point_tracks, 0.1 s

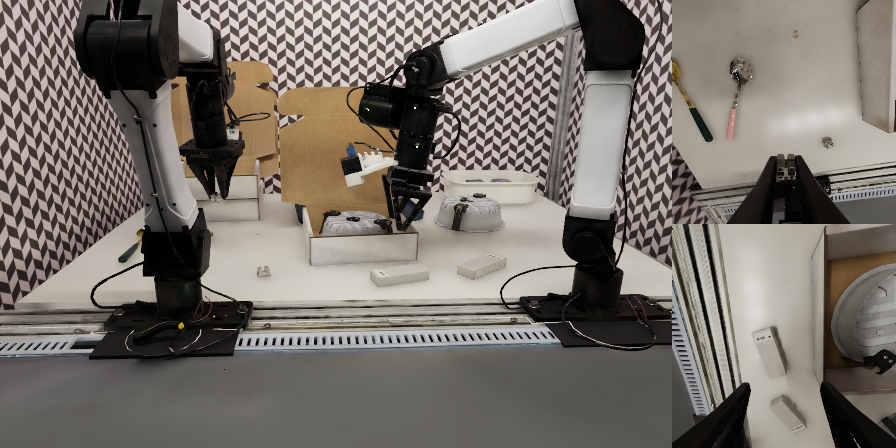R 107 -12 820, -17 95 26, -3 -27 96, 71. L -214 -59 875, 2 90 44, 99 5 -15, 17. Camera 340, 0 -95 -30
0: (413.6, 147.4, 0.789)
1: (403.1, 224.4, 0.776)
2: (394.7, 210.8, 0.864)
10: (209.2, 126.0, 0.822)
11: (227.7, 191.7, 0.872)
12: (208.4, 190.9, 0.878)

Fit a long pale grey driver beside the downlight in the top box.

0: (412.0, 156.9, 0.763)
1: (401.2, 236.5, 0.745)
2: (377.8, 220.0, 0.829)
10: (209.2, 126.0, 0.822)
11: (223.2, 191.5, 0.873)
12: (212.8, 191.0, 0.876)
